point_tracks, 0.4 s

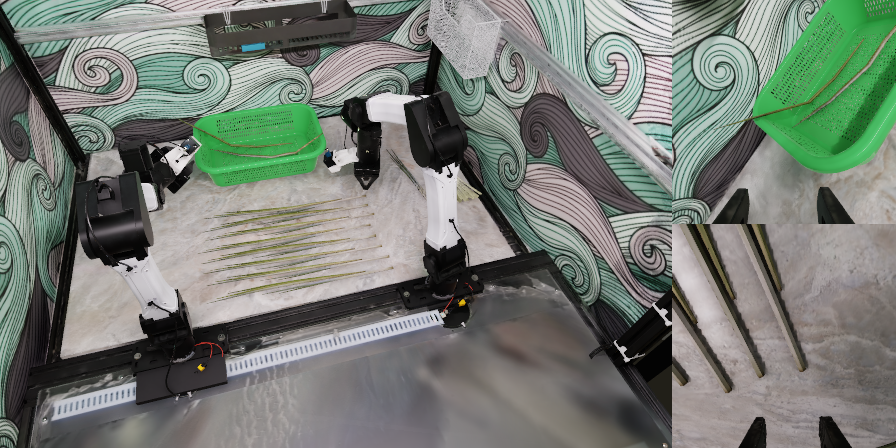R 83 -117 1242, 1 65 76, 7 -75 65, 32. L -388 -168 1145, 20 -50 84, 67 69 25, 41. Camera 929, 0 -66 -75
0: (368.1, 147.3, 1.151)
1: (365.9, 188.1, 1.225)
2: (366.3, 175.0, 1.259)
10: (157.8, 177.6, 1.044)
11: (192.2, 166.6, 1.152)
12: (174.0, 149.1, 1.137)

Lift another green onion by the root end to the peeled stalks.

0: (356.5, 147.2, 1.157)
1: (356.9, 188.1, 1.229)
2: (354.2, 175.2, 1.264)
10: (146.7, 187.3, 1.024)
11: (186.7, 169.2, 1.119)
12: (166.0, 153.1, 1.108)
